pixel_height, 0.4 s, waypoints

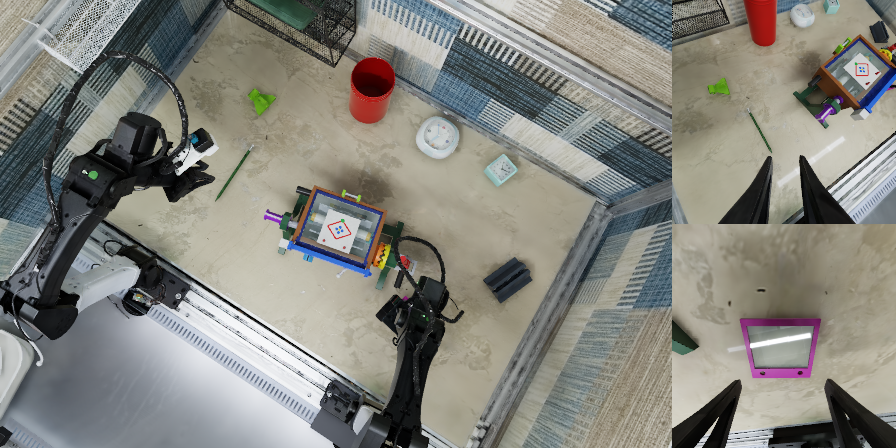R 161 1150 -28, 0 100 -1, 73 -1 -68, 87. L -266 946 281, 58 79 20, 47 -12 -88, 27. Camera 1189, 0 98 18, 100 0 0

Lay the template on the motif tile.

R403323013501500500501 L205174243500500500499
